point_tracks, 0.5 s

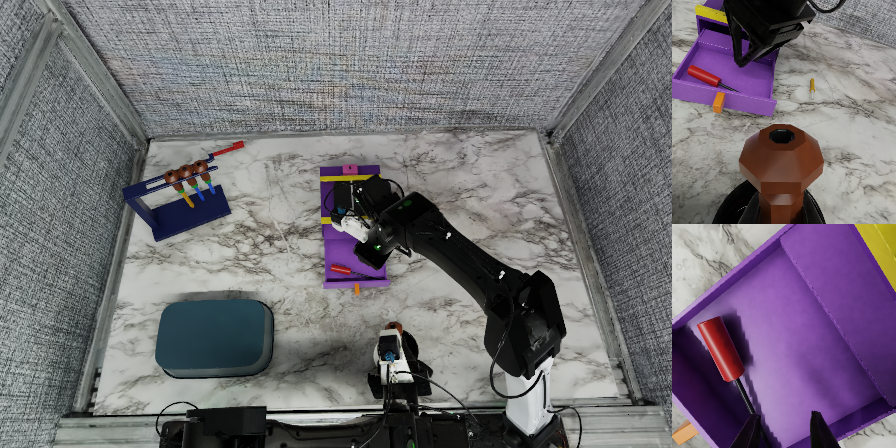R 68 67 893, -25 36 90, 55 -71 43, 28. L 116 227 755, 7 -62 78, 96 -16 -22, 20. Camera 914, 0 -44 -90
0: (385.6, 236.1, 0.785)
1: (360.7, 262.0, 0.883)
2: (371.8, 246.0, 0.903)
10: (400.9, 406.2, 0.662)
11: (408.1, 343.2, 0.751)
12: (387.1, 345.3, 0.760)

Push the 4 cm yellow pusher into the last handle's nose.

0: (409.2, 219.2, 0.788)
1: (385.0, 245.0, 0.891)
2: (402.9, 235.8, 0.904)
10: (400.9, 406.2, 0.662)
11: (402.8, 343.7, 0.753)
12: (392.3, 344.7, 0.757)
